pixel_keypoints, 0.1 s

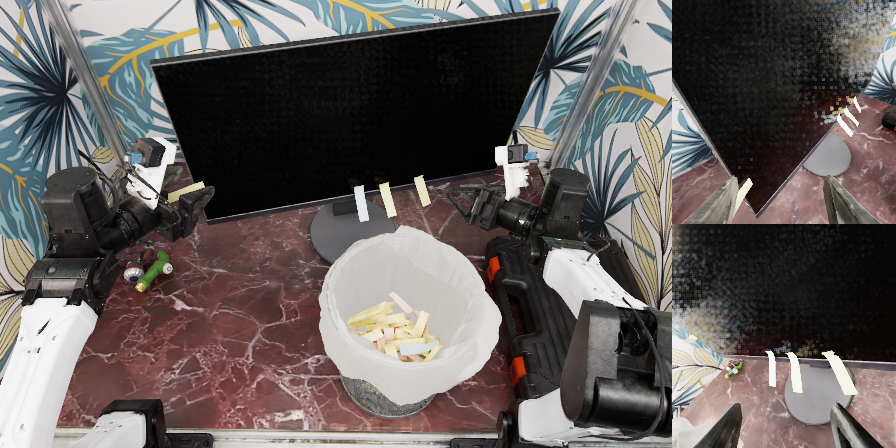R 221 -58 845, -75 -40 52, 61 -13 78, 64. L -223 -64 726, 53 -52 67, 83 49 -27, 64. Camera 867, 0 -65 -76

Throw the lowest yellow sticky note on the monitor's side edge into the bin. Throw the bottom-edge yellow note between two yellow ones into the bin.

R679499548608465540627459543 L279502525363464518324423520
